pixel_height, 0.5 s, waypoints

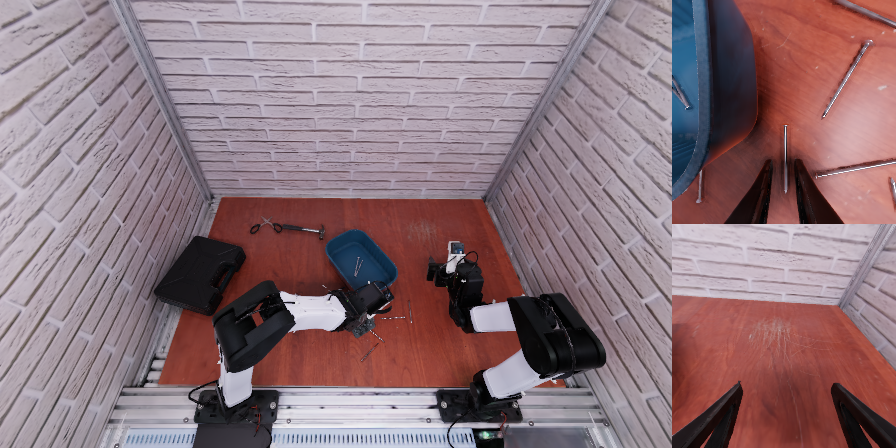R 365 791 503, 8 36 93, 99 -10 -5, 89. L 89 865 351, 24 90 38, 50 22 -84, 22. Camera 882, 1 77 64, 100 -1 0

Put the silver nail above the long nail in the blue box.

R447261091500500500501 L361317004498500503478
